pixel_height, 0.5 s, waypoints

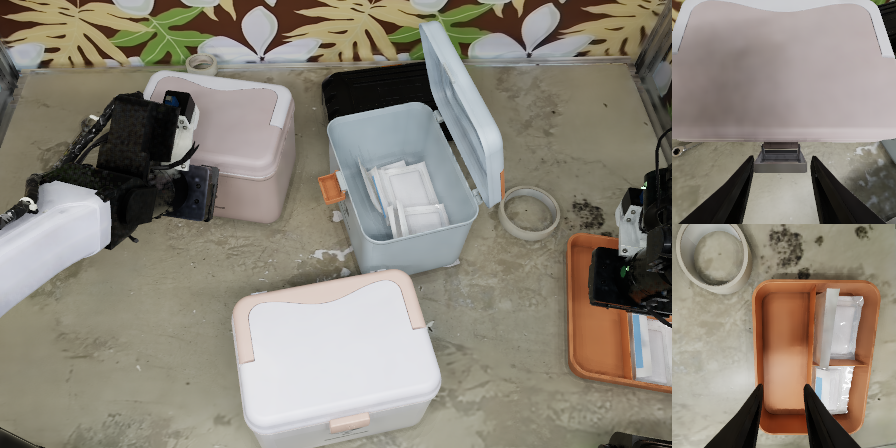R 357 714 353, 6 96 29, 98 0 -18, 43. L -190 661 483, 11 77 62, 98 0 -17, 59. Camera 789, 0 84 54, 100 0 0

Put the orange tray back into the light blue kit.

R611293075500500500501 L190185128500500500475
